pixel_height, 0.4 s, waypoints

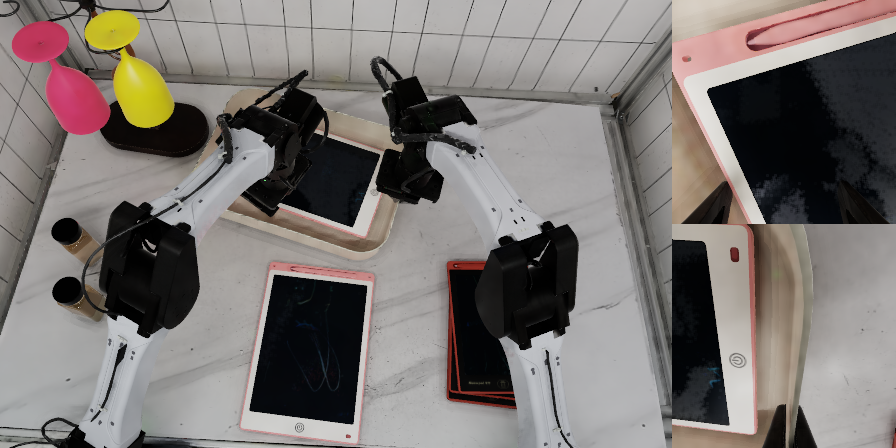R 121 800 432, -9 99 6, 96 11 -28, 3. L -98 821 458, -10 97 22, 57 -13 81, 70. Camera 877, 1 90 43, 100 -1 0

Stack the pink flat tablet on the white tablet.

R397210069490495499497 L281170092522501511500
